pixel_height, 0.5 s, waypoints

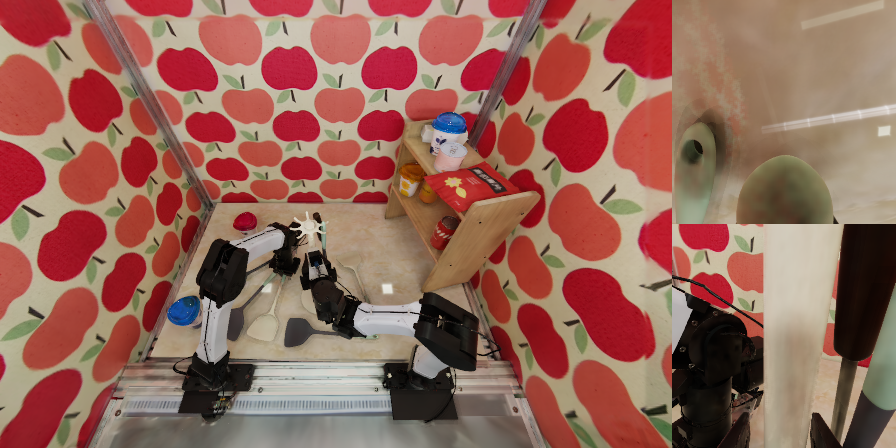R -67 651 413, -27 2 96, 96 -3 27, 35. L -191 882 470, -8 99 -9, 97 5 -23, 28. Camera 903, 0 77 64, 100 0 0

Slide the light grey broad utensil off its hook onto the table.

R315260260501501502501 L286271048503500499501
